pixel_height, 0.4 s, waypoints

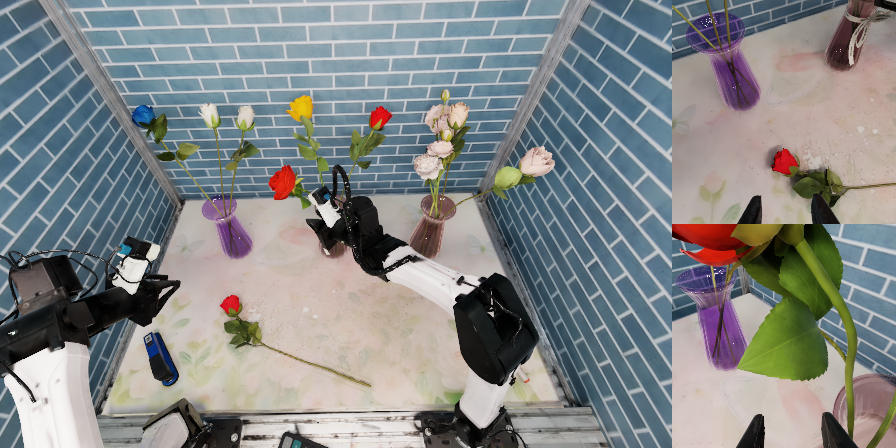R -66 601 509, -70 30 65, 67 -5 74, 32. L -353 546 293, 33 62 71, 91 0 -42, 29. Camera 846, -1 78 63, 100 2 0

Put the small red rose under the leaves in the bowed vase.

R303240216482494474501 L168283300500500500499
